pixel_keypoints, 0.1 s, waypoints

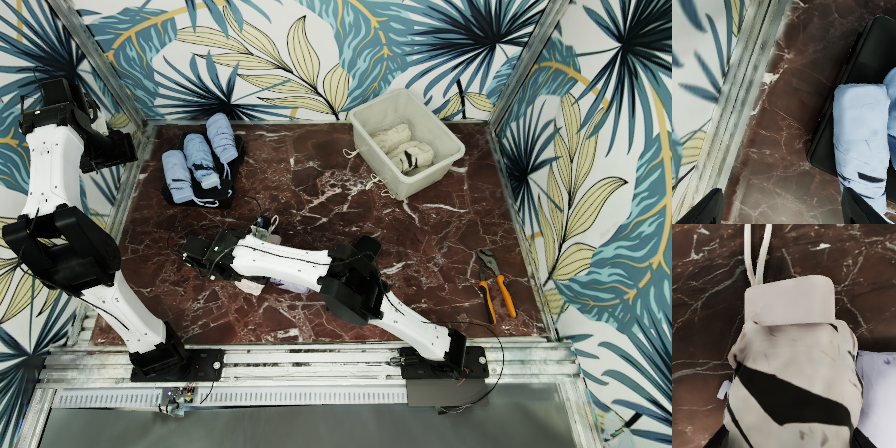R -193 99 884, 8 8 99, 95 30 -10, 60. L -521 -154 844, -16 8 98, 94 -30 18, 71. Camera 881, 1 -47 -88

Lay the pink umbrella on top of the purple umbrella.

R408562497408551497440568497 L258381500306396501262412499
